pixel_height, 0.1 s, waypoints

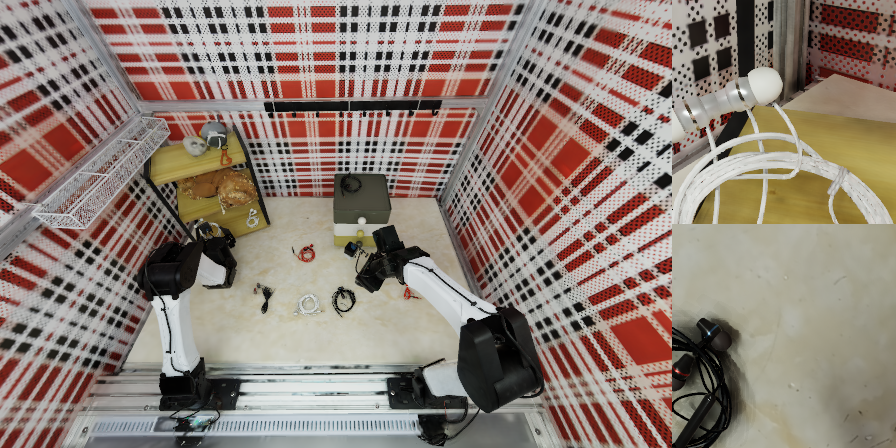R 82 688 352, -40 88 27, 55 -1 84, 52. L -494 731 557, -60 9 80, 80 -1 60, 68. Camera 794, -1 77 64, 100 1 0

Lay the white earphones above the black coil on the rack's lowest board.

R361288077493486494501 L214233047498504502460
